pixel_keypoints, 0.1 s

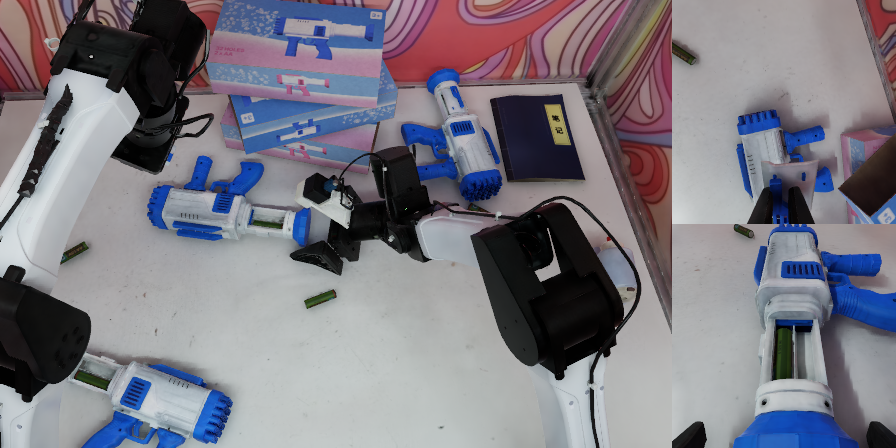R -52 8 870, -90 10 43, 14 -86 49, 92. L -248 -104 727, -32 15 94, 31 -92 25, 11. Camera 795, 2 -49 -87

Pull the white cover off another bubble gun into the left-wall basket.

R556485468478548469490451474 L275312442265336438258357442
